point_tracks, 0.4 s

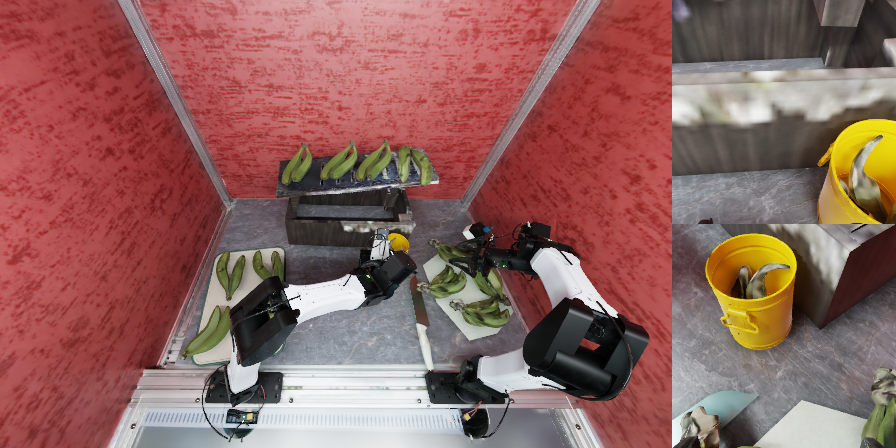R 380 92 714, -64 -2 77, 62 -61 50, 66. L 128 81 738, 7 -45 89, 100 7 -4, 54. Camera 797, 1 -63 -77
0: (504.1, 258.8, 0.622)
1: (452.8, 263.1, 0.693)
2: (462.6, 244.7, 0.736)
10: (379.4, 272.9, 0.631)
11: (387.1, 250.1, 0.736)
12: (364.2, 248.3, 0.739)

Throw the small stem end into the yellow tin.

0: (504.1, 258.8, 0.621)
1: (452.8, 263.2, 0.692)
2: (462.6, 244.6, 0.735)
10: (372.9, 273.7, 0.626)
11: (382.5, 250.4, 0.731)
12: (359.2, 248.7, 0.735)
